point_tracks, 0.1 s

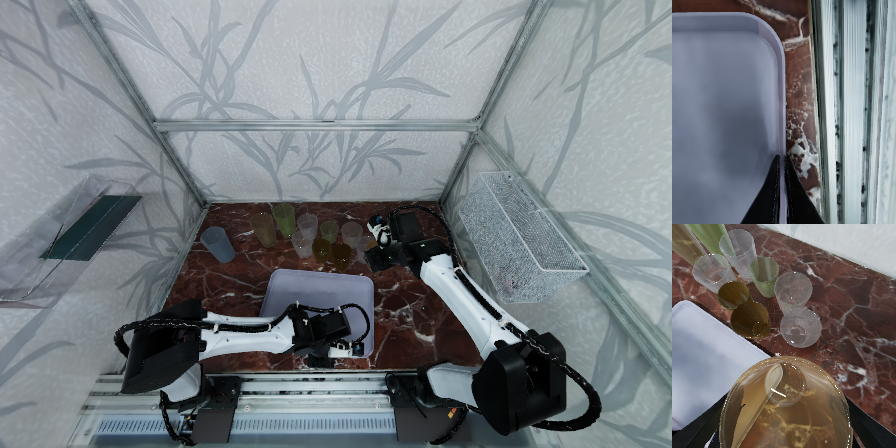R 132 92 723, -27 12 95, 88 -36 30, 82. L -16 385 686, 28 63 72, -11 77 -63, 4. Camera 799, 0 -64 -77
0: (398.3, 253.4, 0.608)
1: (364.2, 260.0, 0.707)
2: (391.2, 247.1, 0.738)
10: (317.1, 342.7, 0.599)
11: (330.2, 357.7, 0.679)
12: (331.2, 348.7, 0.694)

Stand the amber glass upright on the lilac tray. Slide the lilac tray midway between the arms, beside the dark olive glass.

0: (398.3, 253.5, 0.608)
1: (366.0, 259.2, 0.709)
2: (389.5, 248.0, 0.736)
10: (317.7, 343.1, 0.600)
11: (331.2, 357.6, 0.680)
12: (332.1, 350.1, 0.692)
